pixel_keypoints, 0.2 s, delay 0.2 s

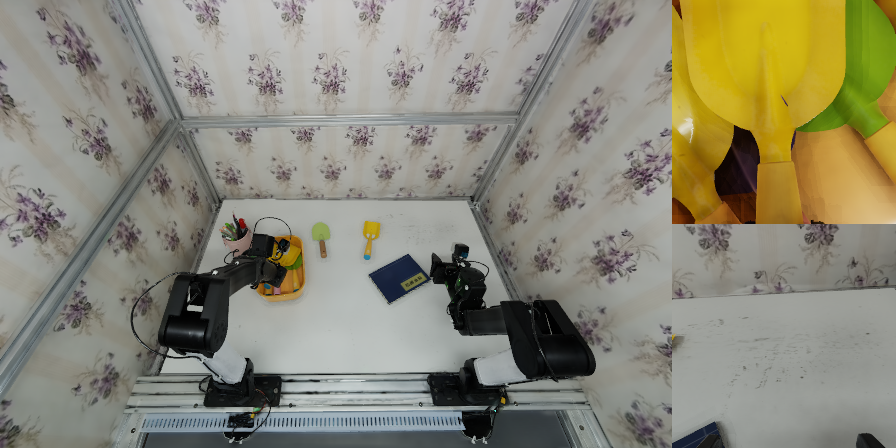R 352 108 892, 1 -60 80, 100 5 2, 59. L -208 173 953, 8 25 97, 90 39 -17, 22. Camera 877, -1 -64 -76

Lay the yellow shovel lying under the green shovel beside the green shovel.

R619592500594548500620550500 L429570505443576507437572503
